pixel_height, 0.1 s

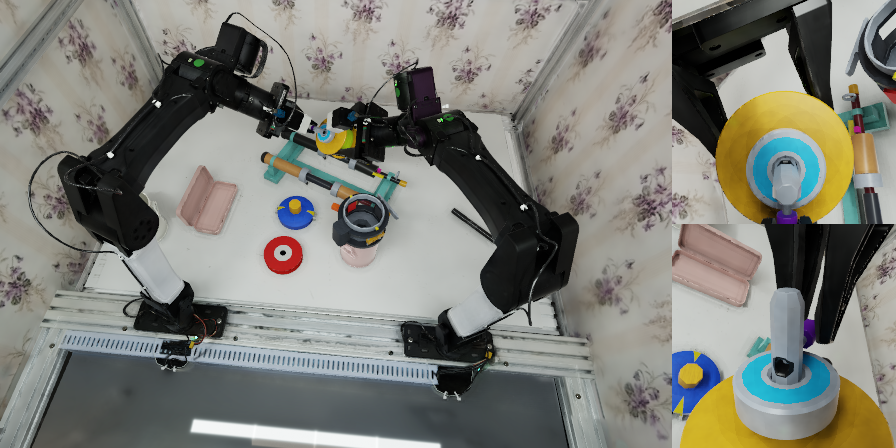R 22 555 524, -79 50 35, 7 -49 87, 60. L -42 530 528, 84 54 3, -38 63 -68, 8. Camera 839, 2 87 50, 100 -2 0

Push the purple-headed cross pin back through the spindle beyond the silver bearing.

R341138283500501500493 L313128312500501500497
